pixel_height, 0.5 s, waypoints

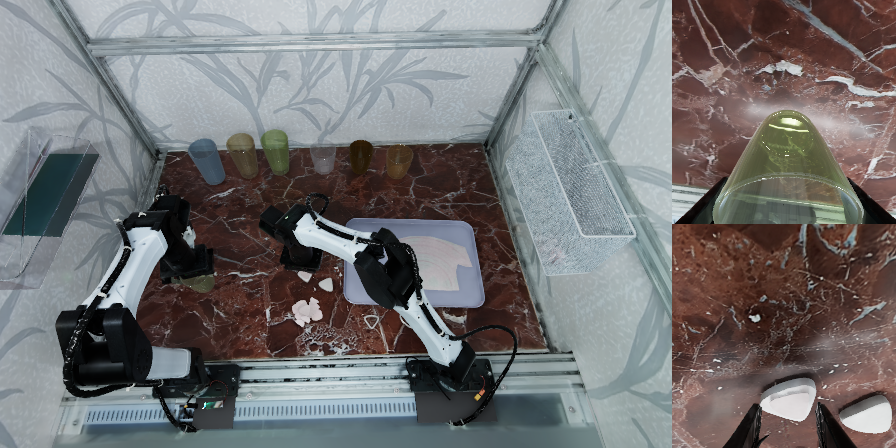R -95 932 410, 1 100 -2, 98 -1 -18, 38. L -354 841 353, 0 100 -1, 97 0 24, 72. Camera 963, -1 86 51, 100 1 0

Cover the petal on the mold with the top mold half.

R315271059500480499521 L196276122500500500480
